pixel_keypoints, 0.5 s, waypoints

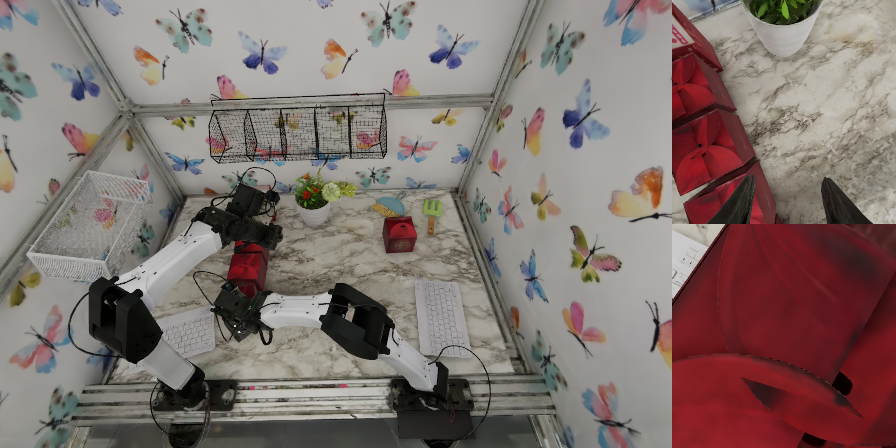R -255 272 880, -33 27 91, 72 -55 42, 81. L -184 32 867, 25 13 96, 91 31 -28, 50. Camera 893, -3 -63 -78

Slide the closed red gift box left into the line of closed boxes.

R416632503396647503428612505 L415509500448523499426511501
